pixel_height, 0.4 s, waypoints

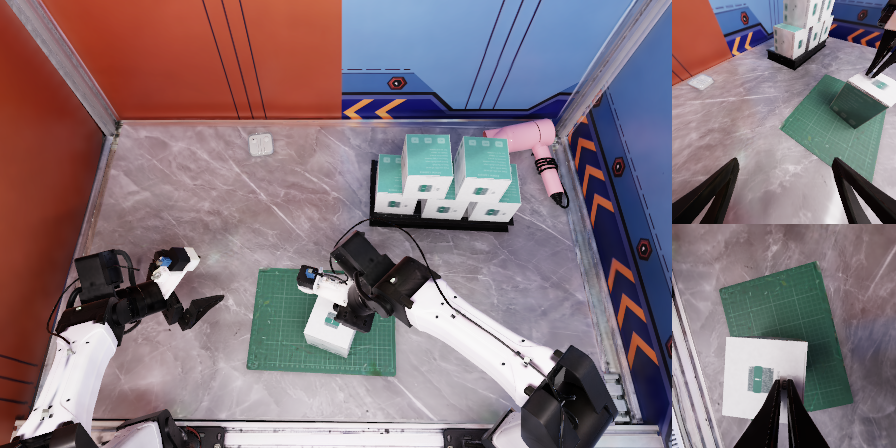R 0 831 234, -40 91 9, 29 3 96, 8. L -258 817 283, 71 51 49, 57 -1 -82, 93. Camera 950, -1 90 44, 100 1 0

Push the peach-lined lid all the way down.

R342305112498501493501 L205279134500500500501
